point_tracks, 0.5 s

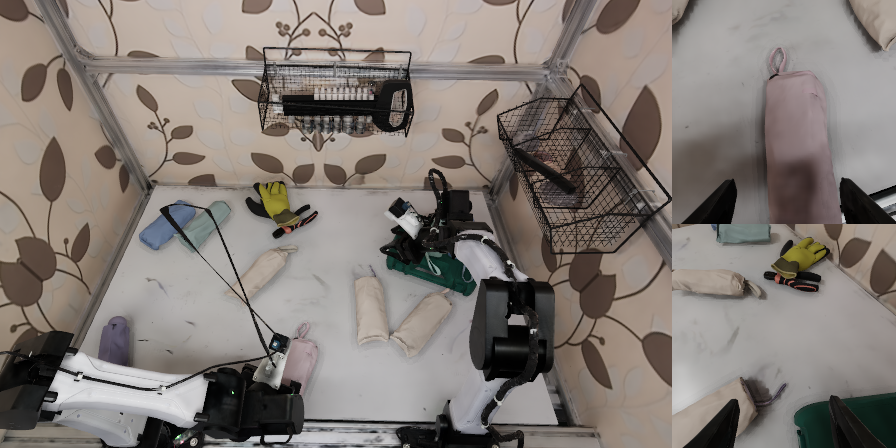R 134 40 920, -71 5 71, 51 -65 56, 62. L -117 320 771, 19 6 98, 94 26 -20, 70. Camera 885, 0 -64 -77
0: (434.7, 239.2, 0.835)
1: (383.5, 252.1, 0.896)
2: (398.1, 229.4, 0.943)
10: (255.8, 404.2, 0.654)
11: (299.3, 387.8, 0.763)
12: (259.0, 372.6, 0.780)

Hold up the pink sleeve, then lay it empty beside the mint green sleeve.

0: (434.9, 239.7, 0.834)
1: (383.7, 252.3, 0.896)
2: (398.4, 229.7, 0.942)
10: (262.4, 407.6, 0.677)
11: (305.3, 391.5, 0.786)
12: (262.6, 375.9, 0.804)
